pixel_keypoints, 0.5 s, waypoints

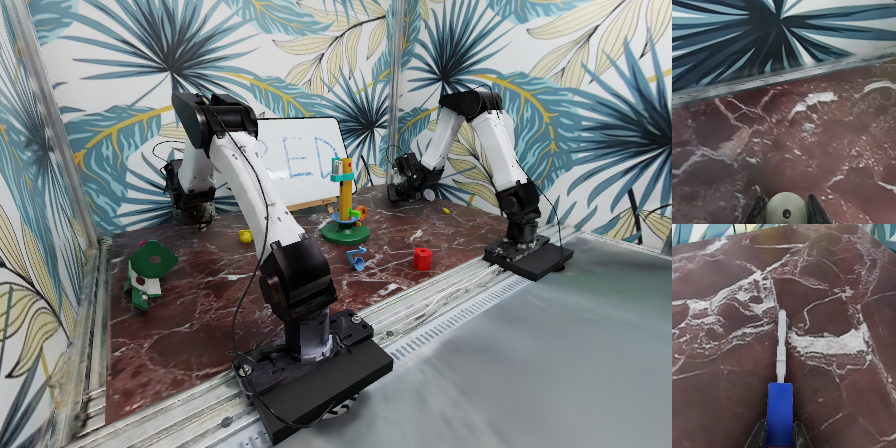R 225 -101 1176, -19 20 96, 97 -8 21, 13. L -403 -20 887, -28 18 94, 95 -12 30, 22. Camera 349, 0 -93 -36

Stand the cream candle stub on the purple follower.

R570433488555450490560449488 L358394390370421402362418411
